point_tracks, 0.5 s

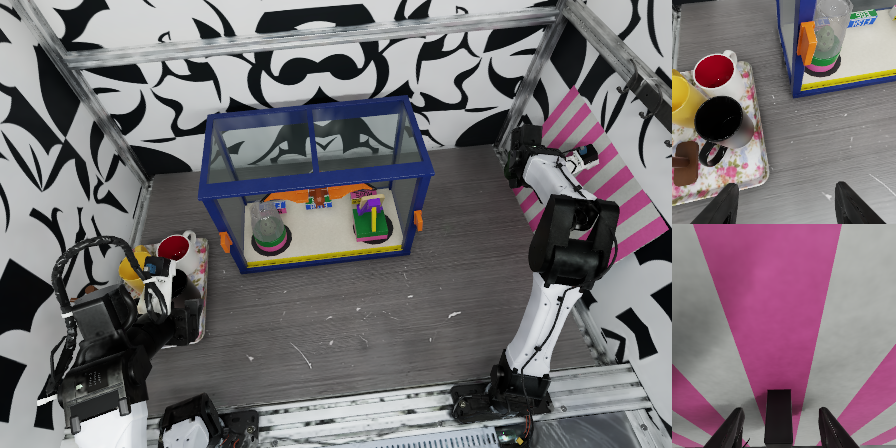R 564 -87 912, 86 19 47, 12 82 -56, 50. L -286 149 689, 6 -21 98, 100 4 -5, 60. Camera 889, -3 -56 -83
0: (535.6, 176.3, 0.856)
1: (558.9, 178.0, 0.932)
2: (572.1, 199.7, 0.893)
10: (145.8, 336.7, 0.572)
11: (202.9, 305.3, 0.687)
12: (160.8, 303.1, 0.691)

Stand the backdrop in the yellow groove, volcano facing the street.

0: (535.0, 176.7, 0.859)
1: (557.6, 178.6, 0.936)
2: (570.8, 200.0, 0.897)
10: (145.8, 336.7, 0.572)
11: (203.1, 305.3, 0.687)
12: (160.8, 303.0, 0.691)
